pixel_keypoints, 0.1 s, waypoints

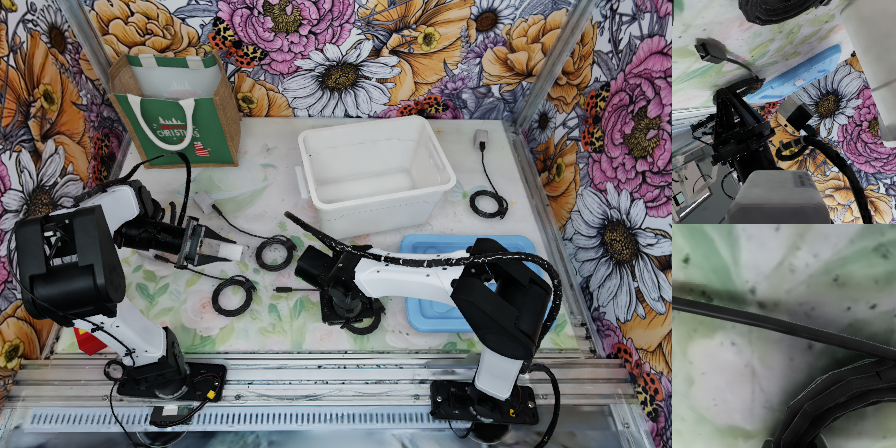R 18 197 864, -3 48 88, 99 -8 8, 15. L -219 54 811, 90 23 37, 20 -97 10, 34. Camera 844, 2 -55 -83

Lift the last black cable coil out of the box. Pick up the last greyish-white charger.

R513611496505636498514635497 L330521499393532497391547501
